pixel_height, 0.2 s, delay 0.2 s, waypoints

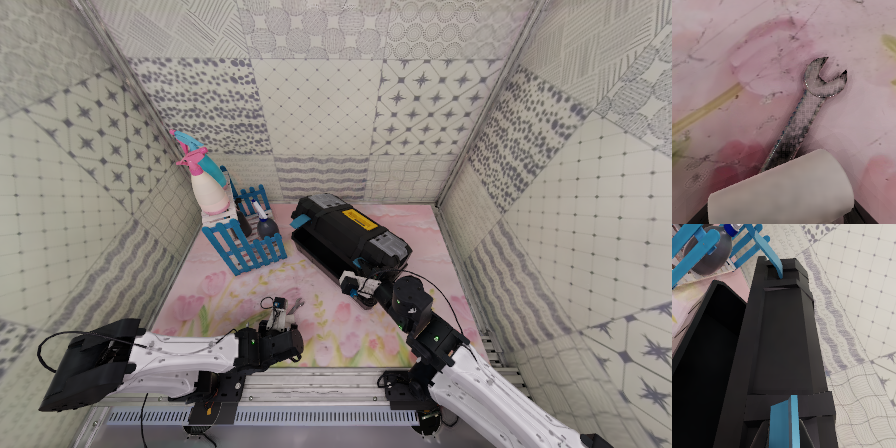R 72 540 299, -50 21 84, 41 -80 44, 11. L -168 772 204, 8 77 63, 99 1 -13, 66. Camera 802, 0 77 64, 100 0 0

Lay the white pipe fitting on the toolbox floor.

R374244315475495524489 L292300116501500497459
